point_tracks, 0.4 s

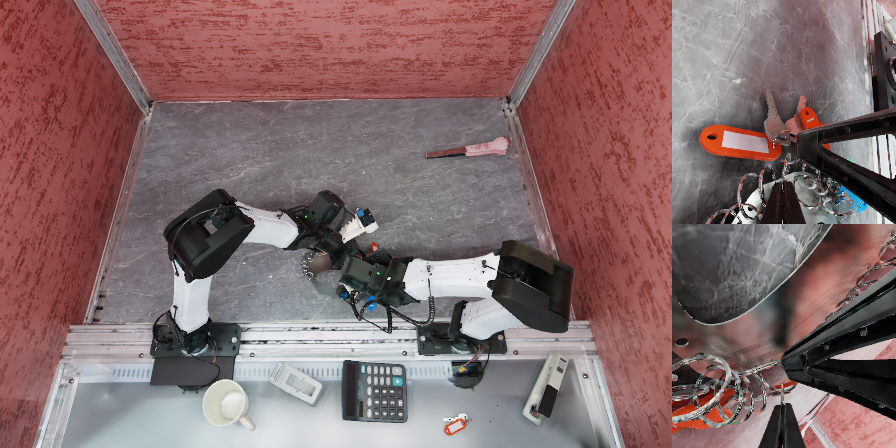R 106 92 990, 2 -24 97, -50 -84 -20, 1. L 71 90 1009, 78 45 43, 20 48 -85, 1. Camera 968, -1 -46 -89
0: (384.1, 279.6, 0.874)
1: (381.4, 264.9, 0.992)
2: (377.4, 257.9, 0.988)
10: (326.3, 239.3, 0.957)
11: (365.4, 262.4, 1.000)
12: (363.2, 257.7, 1.018)

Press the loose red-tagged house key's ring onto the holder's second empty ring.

0: (384.3, 279.0, 0.869)
1: (379.9, 265.0, 0.988)
2: (376.0, 258.2, 0.984)
10: (325.8, 239.2, 0.962)
11: (364.9, 261.1, 1.007)
12: (362.8, 256.6, 1.024)
